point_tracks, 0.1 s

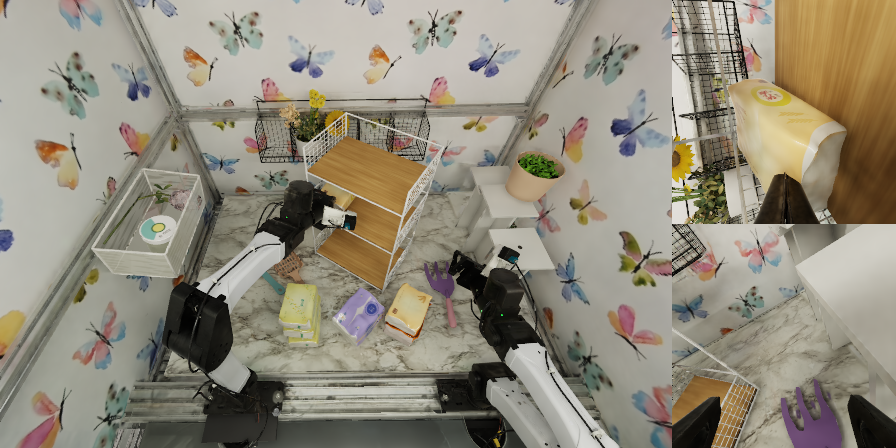R 379 106 791, 11 -53 84, 88 44 17, 89. L -13 -70 822, 48 -38 79, -18 84 51, 0. Camera 878, -1 -63 -77
0: (486.0, 293.4, 0.690)
1: (455.5, 253.5, 0.781)
2: (486.9, 269.8, 0.800)
10: (308.8, 214.6, 0.727)
11: (330.9, 202.9, 0.827)
12: (332.1, 196.9, 0.817)

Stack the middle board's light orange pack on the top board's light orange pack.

0: (486.0, 293.3, 0.690)
1: (455.5, 253.5, 0.781)
2: (486.9, 269.8, 0.799)
10: (301.8, 238.6, 0.738)
11: (323.3, 229.9, 0.845)
12: (324.8, 223.8, 0.837)
